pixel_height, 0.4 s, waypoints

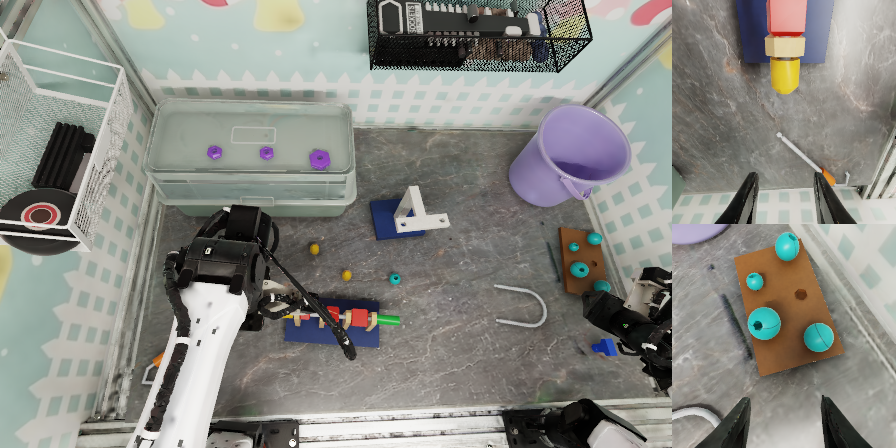R 615 681 131, 24 78 58, 90 5 -44, 50. L -115 612 104, -8 100 0, -6 -1 -100, 36. Camera 750, 6 91 40, 100 -7 0

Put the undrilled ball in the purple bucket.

R612296072500526494501 L250306138500500500501
